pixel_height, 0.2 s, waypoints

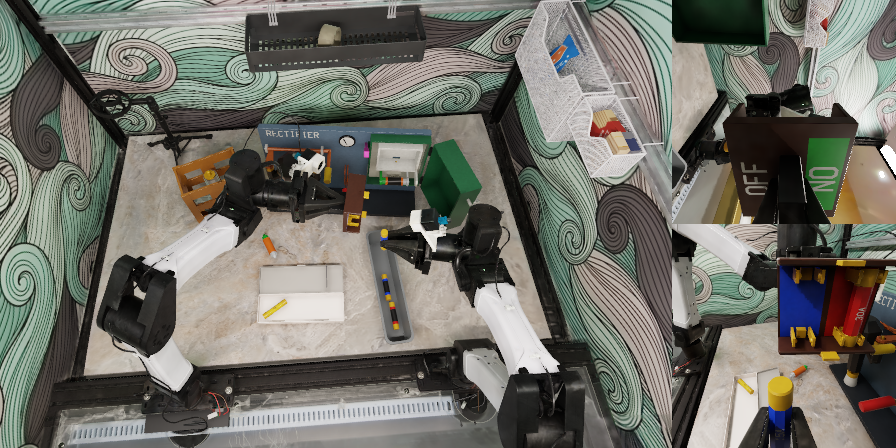R 95 748 347, -98 9 19, 19 5 98, 12. L -5 698 407, 99 1 -14, 2 -100 4, 13. Camera 992, -1 89 46, 100 1 0

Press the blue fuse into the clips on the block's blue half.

R384219292502495510488 L337202294500500500487
